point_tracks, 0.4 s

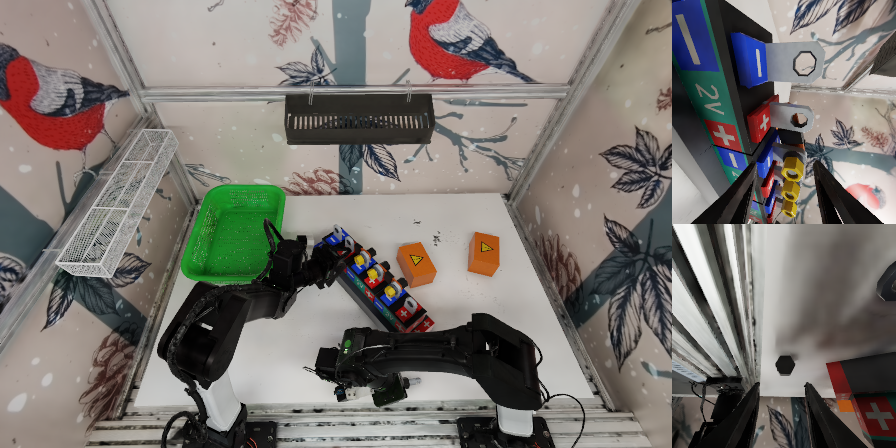R 135 367 776, 43 50 75, -22 -75 63, 42. L 21 92 900, 79 -25 57, 22 -75 -63, 54. Camera 887, 0 -64 -77
0: (377.1, 374.0, 0.686)
1: (399.1, 397.0, 0.757)
2: (390.2, 369.0, 0.796)
10: (306.5, 273.3, 0.832)
11: (347.2, 248.8, 0.877)
12: (340.9, 267.7, 0.924)

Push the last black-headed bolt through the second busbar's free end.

0: (377.9, 373.0, 0.686)
1: (400.7, 395.3, 0.757)
2: (391.7, 367.5, 0.796)
10: (306.5, 273.3, 0.832)
11: (347.2, 248.8, 0.877)
12: (340.9, 267.8, 0.924)
